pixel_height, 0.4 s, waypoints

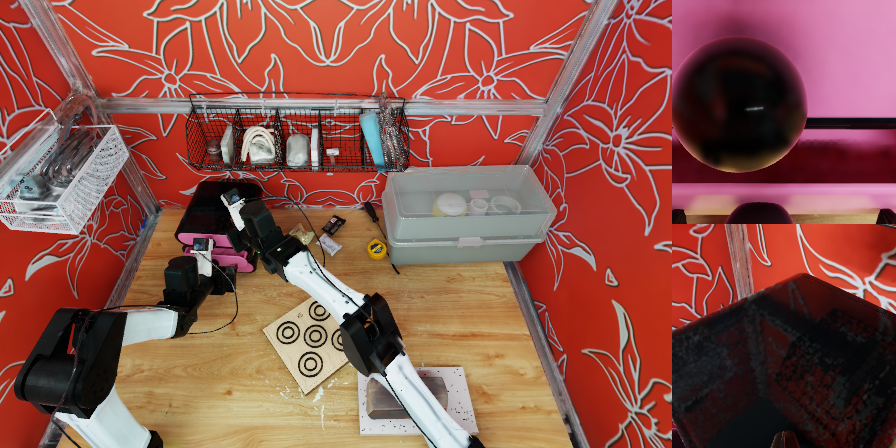R -267 678 602, -65 32 69, 73 0 68, 0. L -326 789 536, 7 48 87, 100 -1 -7, 92. Camera 877, 0 75 66, 100 1 0

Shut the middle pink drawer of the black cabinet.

R238230169494500493500 L219258090502500500500
